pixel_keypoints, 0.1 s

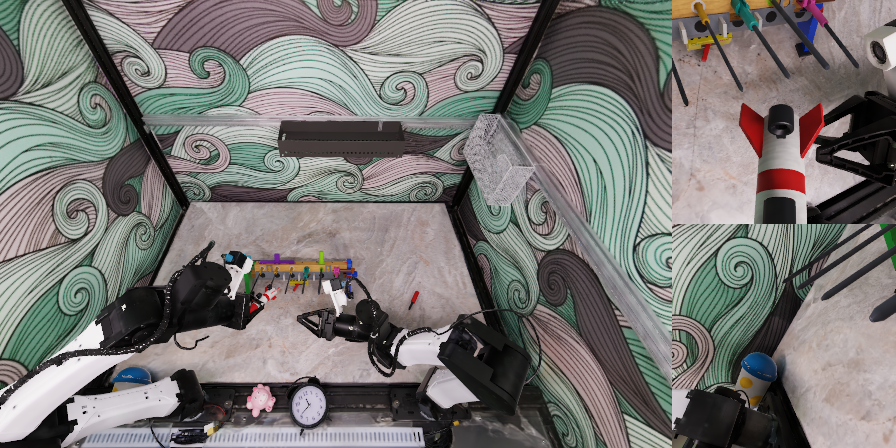R -83 243 751, -97 -10 23, 21 17 96, 35. L -178 181 649, 48 15 87, 87 2 -49, 19. Camera 896, 1 -65 -76

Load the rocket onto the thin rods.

R513652500464642495471637505 L390638545426631562418631540
